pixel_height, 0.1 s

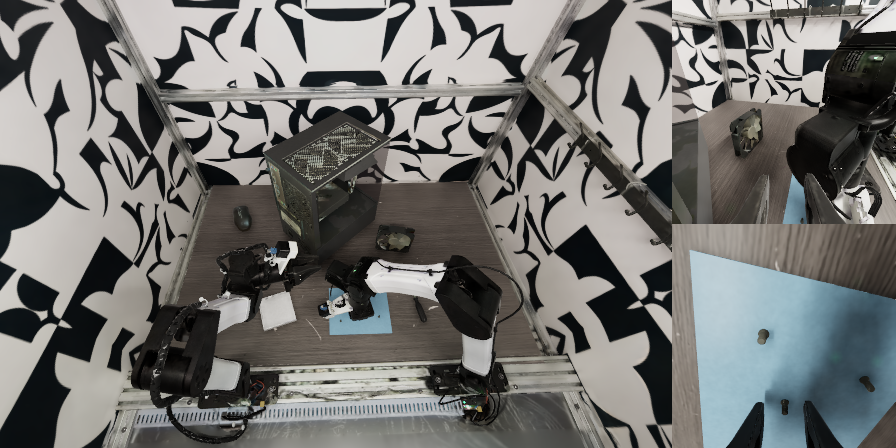R 74 862 308, 0 100 0, -25 0 97, 29. L -48 675 370, 97 1 24, 24 -1 -97, 27. Camera 887, 1 80 60, 100 -1 0

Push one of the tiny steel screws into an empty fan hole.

R358311021499502500501 L315263212500500500501
